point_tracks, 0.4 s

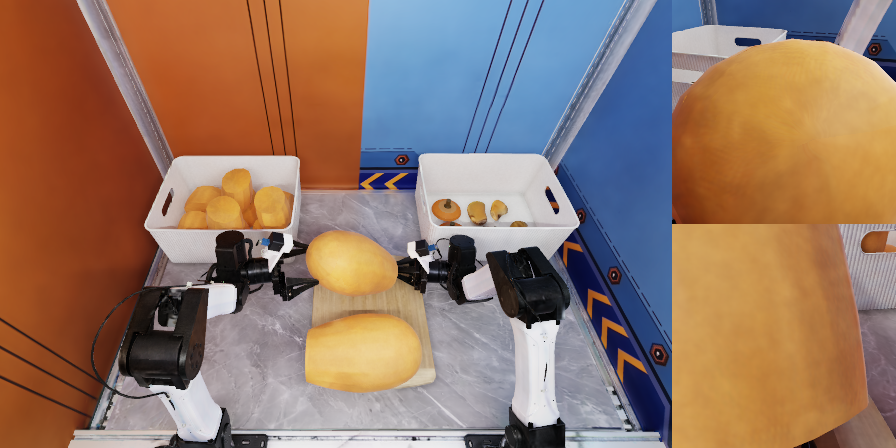R 147 120 974, -98 -3 18, 14 -75 65, 14. L -60 95 853, 98 -9 17, 18 74 -65, 93. Camera 873, -1 -65 -76
0: (438.4, 271.7, 0.953)
1: (391.3, 274.8, 0.963)
2: (391.9, 264.0, 0.985)
10: (257.6, 270.7, 0.833)
11: (313.6, 285.8, 0.816)
12: (307.2, 246.1, 0.890)

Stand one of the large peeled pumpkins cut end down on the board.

0: (437.1, 268.3, 0.931)
1: (389.2, 273.3, 0.940)
2: (389.3, 261.9, 0.960)
10: (268.1, 265.4, 0.832)
11: (325.3, 277.8, 0.821)
12: (314.8, 243.3, 0.904)
